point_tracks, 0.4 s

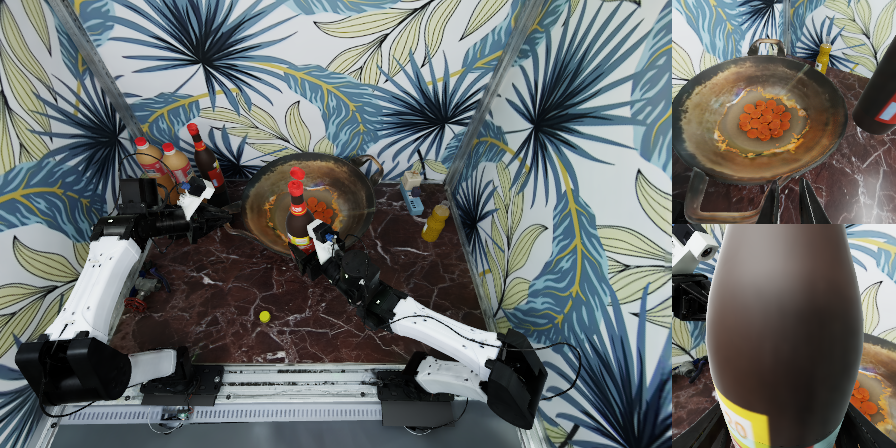R -75 34 708, -67 -58 46, 74 -53 41, 66. L -276 -18 742, 78 -12 62, 52 68 -52, 14. Camera 902, 4 -59 -81
0: (338.4, 271.4, 0.653)
1: (289.6, 248.5, 0.690)
2: (318.2, 228.4, 0.726)
10: (170.8, 222.1, 0.668)
11: (227.0, 221.1, 0.733)
12: (222.7, 212.2, 0.750)

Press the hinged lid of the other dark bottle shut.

0: (336.8, 287.0, 0.663)
1: (288.7, 265.2, 0.688)
2: (301.4, 251.4, 0.710)
10: (177.7, 222.5, 0.653)
11: (235.0, 230.7, 0.704)
12: (233.6, 220.5, 0.724)
